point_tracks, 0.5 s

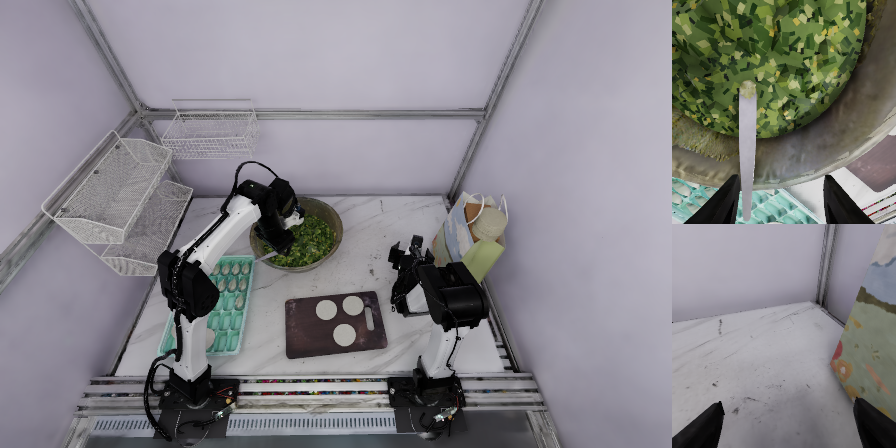R 262 83 959, 32 -59 74, 95 23 -22, 93. L -172 70 859, 5 58 81, 75 51 -41, 55. Camera 876, 0 -64 -77
0: (408.0, 273.6, 0.871)
1: (396.2, 244.1, 0.972)
2: (429.4, 252.4, 0.947)
10: (270.4, 224.4, 0.761)
11: (288.3, 253.7, 0.844)
12: (271.8, 240.4, 0.875)

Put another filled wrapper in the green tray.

0: (408.0, 273.6, 0.871)
1: (396.3, 244.0, 0.972)
2: (429.4, 252.4, 0.947)
10: (287.7, 237.0, 0.732)
11: (305.3, 267.7, 0.811)
12: (285.2, 251.8, 0.846)
